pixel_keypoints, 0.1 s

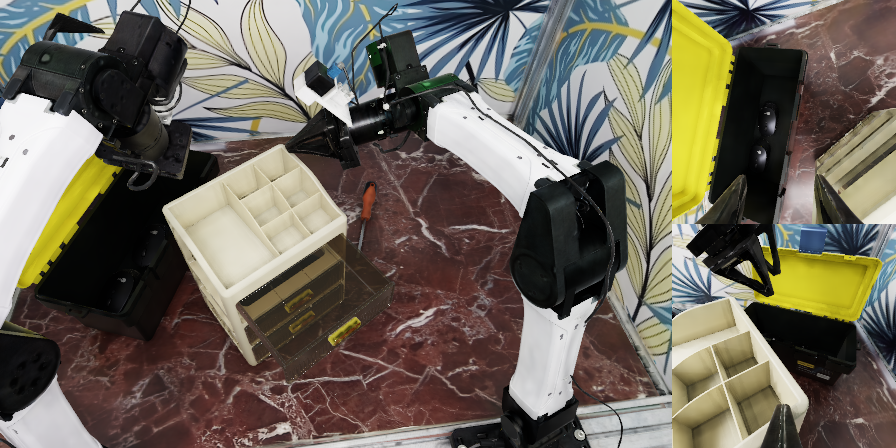R -61 -116 686, -94 27 19, -11 -80 59, 0. L -248 -91 644, -18 11 98, 97 19 16, 49. Camera 774, 0 -60 -80

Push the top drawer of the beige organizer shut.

R536353508461398516462385516 L321388437359427449315411449
